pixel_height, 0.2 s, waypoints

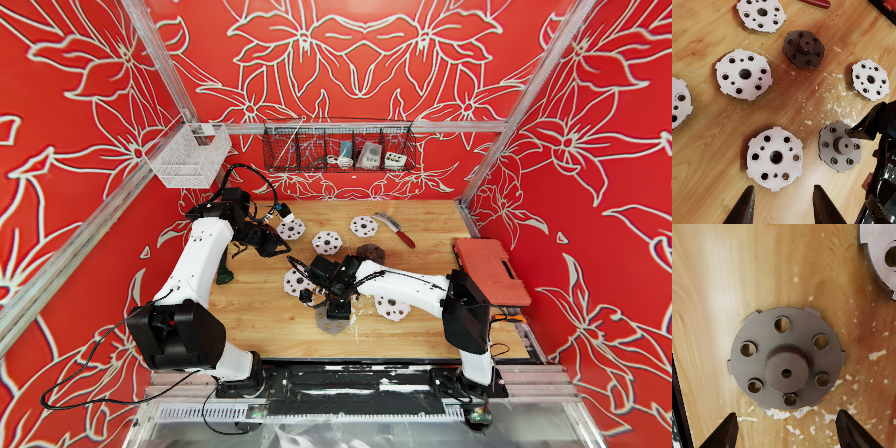R -7 710 251, -15 99 0, 0 0 100, 66. L -164 558 385, 55 80 24, 61 -19 -77, 36. Camera 791, -1 76 64, 100 1 0

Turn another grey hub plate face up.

R334309057500499501500 L284246233500500500500
